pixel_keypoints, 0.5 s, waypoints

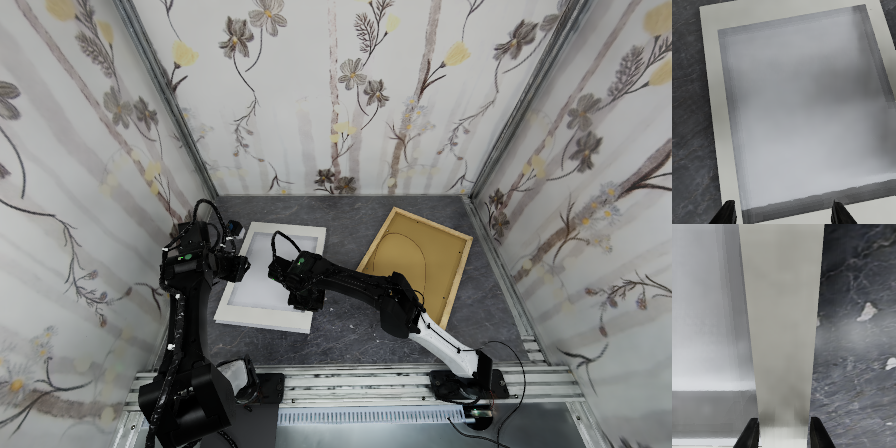R -85 264 867, -1 64 77, 99 10 -8, 24. L -277 114 780, 16 10 98, 96 23 -18, 51. Camera 880, 1 -64 -77

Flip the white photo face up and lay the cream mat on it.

R469598495467622495478625496 L379562500416565499392554501
